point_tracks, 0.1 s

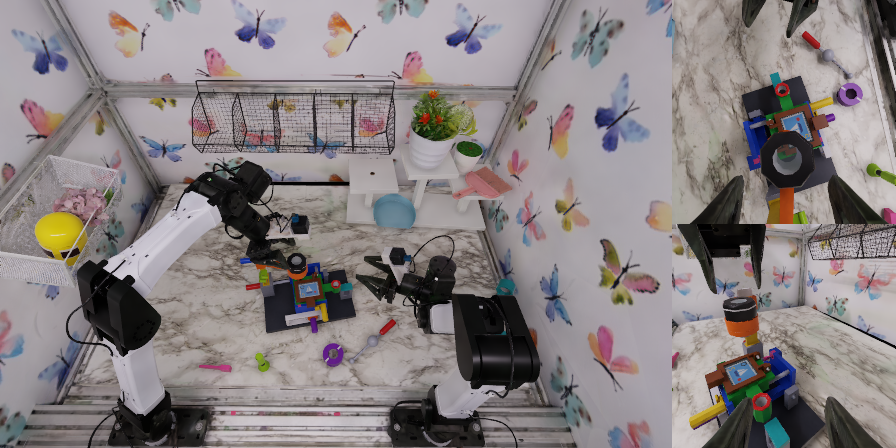R 74 112 830, -91 -29 30, 41 -70 58, 52. L -115 68 779, 54 56 62, -12 79 -61, 64. Camera 881, 1 -63 -77
0: (413.3, 285.9, 0.794)
1: (360.6, 280.7, 0.809)
2: (371.0, 258.2, 0.851)
10: (250.2, 224.4, 0.704)
11: (282.7, 268.9, 0.754)
12: (290.0, 238.7, 0.805)

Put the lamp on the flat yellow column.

10: (248.4, 224.3, 0.700)
11: (280.9, 269.4, 0.749)
12: (288.5, 239.2, 0.800)
